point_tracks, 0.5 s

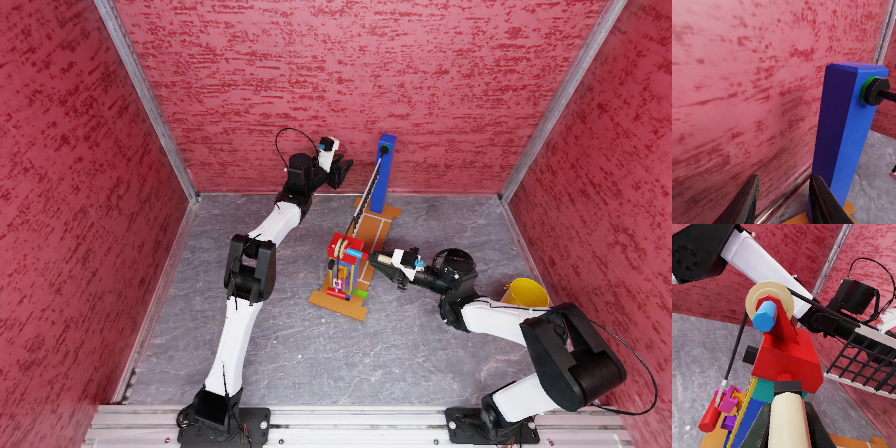R 99 87 801, -92 -30 24, 36 -90 26, 18. L 27 -194 1003, 72 -54 45, 70 55 -46, 35. Camera 893, 1 -64 -77
0: (425.4, 276.4, 0.772)
1: (374.1, 266.8, 0.796)
2: (379.3, 252.4, 0.806)
10: (315.4, 179.0, 0.949)
11: (351.2, 164.5, 0.990)
12: (338.3, 156.1, 1.015)

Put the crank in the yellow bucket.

0: (432.2, 279.3, 0.769)
1: (381.7, 266.1, 0.795)
2: (384.4, 258.5, 0.801)
10: (315.4, 179.0, 0.949)
11: (351.3, 164.5, 0.990)
12: (338.3, 156.1, 1.015)
